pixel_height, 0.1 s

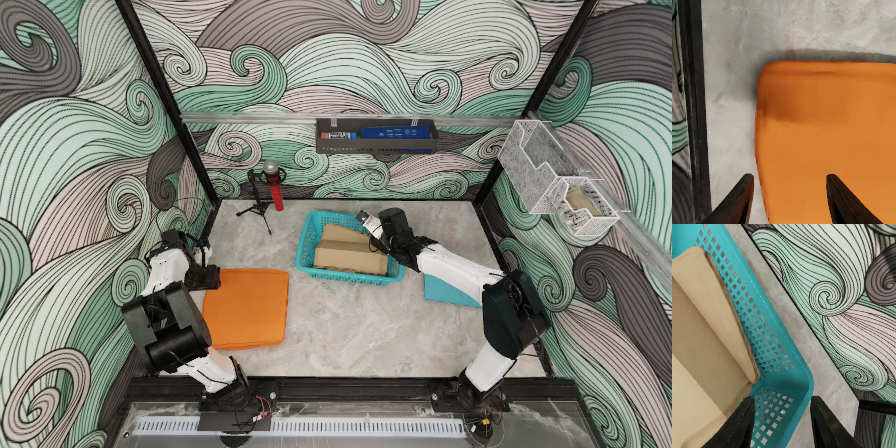R 153 702 578, -10 57 82, 58 -63 51, 40. L -389 789 420, 0 97 23, 100 -2 8, 58. Camera 881, 0 76 65, 100 -1 0

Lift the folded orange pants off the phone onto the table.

R372228169487492475490 L202293085475500500497
